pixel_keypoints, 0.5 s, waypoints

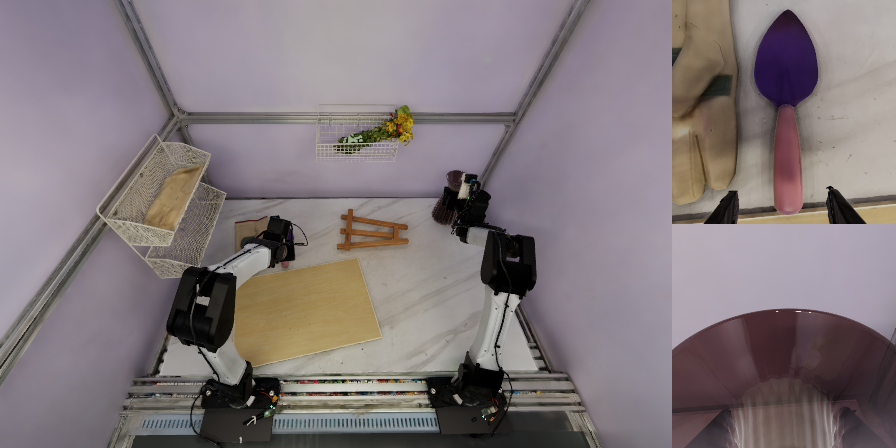R 453 -128 1042, 5 -66 75, 100 5 -3, 64. L -191 95 956, -8 10 99, 99 -10 9, 51. Camera 882, 1 -64 -77

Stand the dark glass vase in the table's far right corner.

R629481503615451502627452502 L441541500454539499436542500
